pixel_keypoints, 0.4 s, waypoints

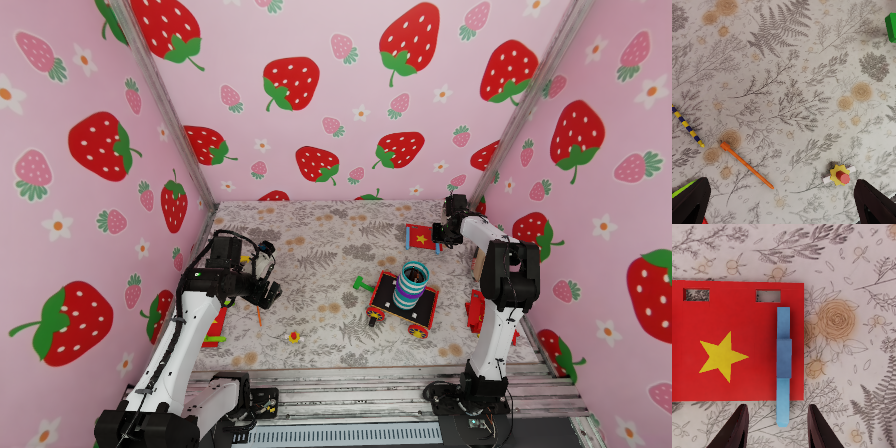R 394 53 1028, 9 25 96, 98 12 -13, 40. L -197 169 754, 28 23 93, 86 36 -35, 95. Camera 863, 1 -67 -74

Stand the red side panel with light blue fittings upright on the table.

R615509516598517514611520516 L401585496444602500408574497
